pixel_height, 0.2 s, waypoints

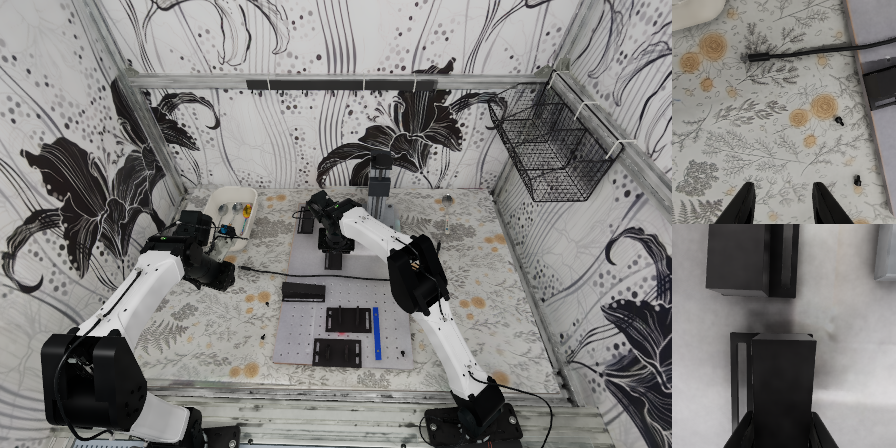R -12 820 606, -2 95 33, 100 3 -3, 29. L -292 723 442, 10 94 33, 95 1 -31, 38. Camera 869, -1 76 65, 100 2 0

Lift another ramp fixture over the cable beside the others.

R336247049504502498495 L224279145500500500499
